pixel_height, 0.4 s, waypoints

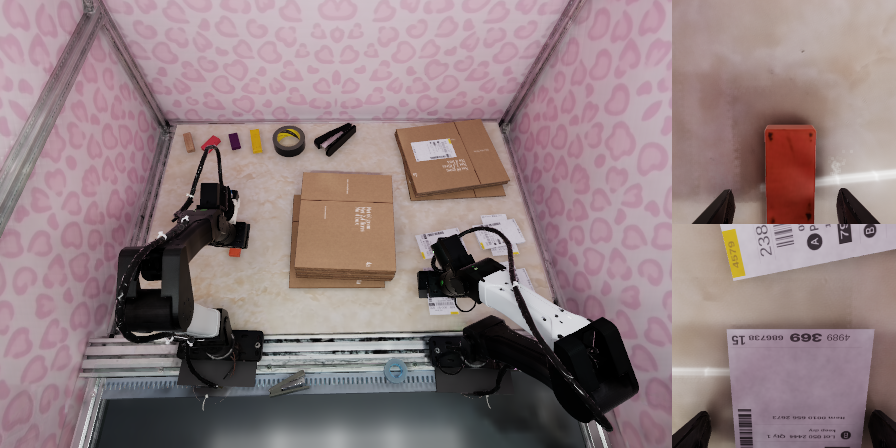R 286 927 317, -1 97 26, 100 0 3, 94. L -267 912 447, 2 95 32, 100 0 -7, 61. Camera 941, 1 88 48, 100 -1 0

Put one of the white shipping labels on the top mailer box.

R440289006498499499500 L235238028501500500499
